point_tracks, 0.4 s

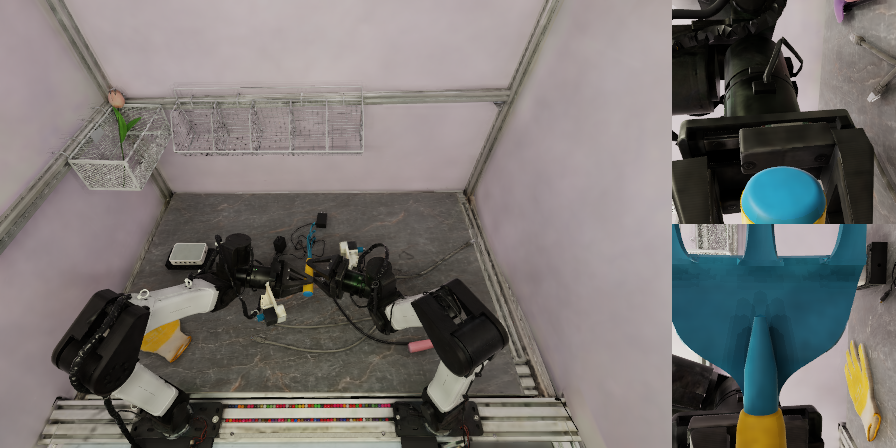R -59 118 815, -94 -25 24, 2 65 76, 61. L -73 145 785, 98 14 12, -18 64 75, 23. Camera 878, -1 -64 -77
0: (357.5, 283.8, 0.786)
1: (311.7, 261.2, 0.784)
2: (314.2, 278.1, 0.846)
10: (257.5, 276.8, 0.770)
11: (305.6, 286.9, 0.801)
12: (307.6, 278.1, 0.768)

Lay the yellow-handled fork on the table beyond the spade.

0: (357.1, 283.0, 0.783)
1: (311.3, 260.2, 0.780)
2: (313.6, 276.6, 0.842)
10: (257.5, 276.8, 0.771)
11: (306.1, 284.7, 0.792)
12: (307.0, 280.6, 0.777)
